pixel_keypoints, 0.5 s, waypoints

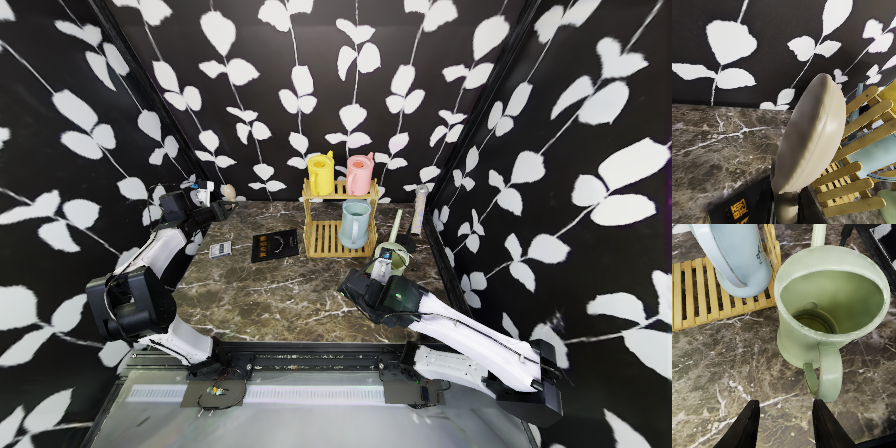R 120 173 603, 14 -4 99, 97 23 -13, 40. L -391 -72 762, 54 -40 74, 79 -5 -61, 15. Camera 799, 1 -64 -77

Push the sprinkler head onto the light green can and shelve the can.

R550623491537590495559601487 L366490500400472505398473493
